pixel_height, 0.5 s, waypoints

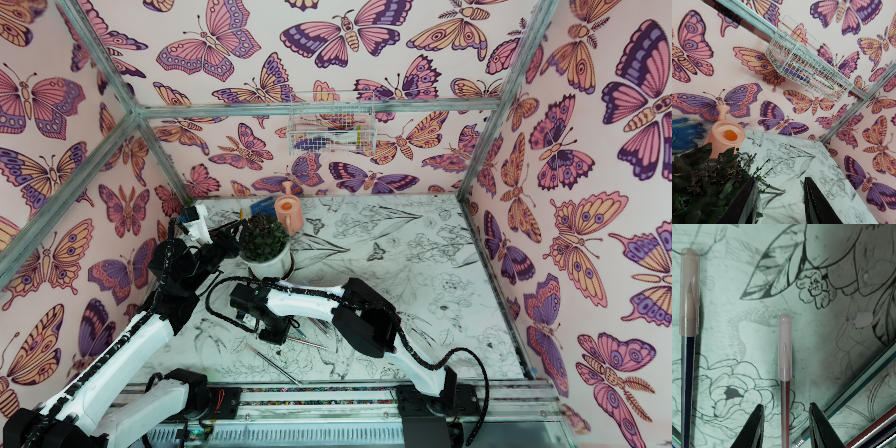R -176 833 286, -3 100 1, 25 -1 97, 34. L -255 547 460, 43 4 90, 77 -54 -34, 33. Camera 864, -2 77 64, 100 2 0

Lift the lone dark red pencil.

R287338000498500494499 L240224317500500500499
